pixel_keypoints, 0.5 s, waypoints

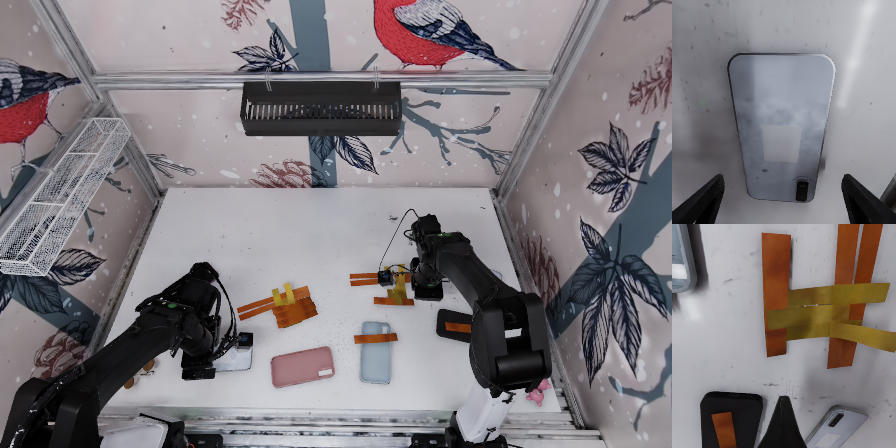R 215 169 936, 1 51 86, 4 -86 51, 0. L -296 309 873, 3 57 82, 8 82 -57, 91. Camera 912, -1 -62 -78

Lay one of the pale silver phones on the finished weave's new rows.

R594571500 L366667538378734522384661533
